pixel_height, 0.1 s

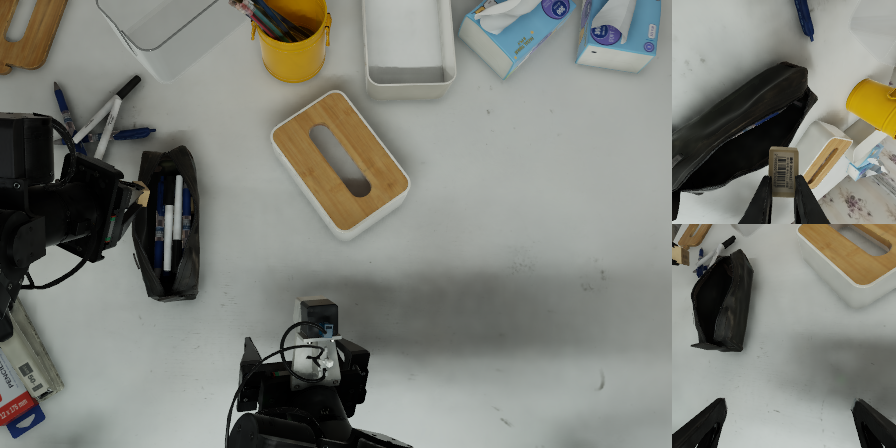R -35 743 36, -28 68 68, 95 28 11, 88. L -221 729 203, 33 86 39, 30 -49 82, 14. Camera 868, 2 97 23, 100 -2 0

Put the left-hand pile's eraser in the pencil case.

R290345125500500500501 L155212118496484485493
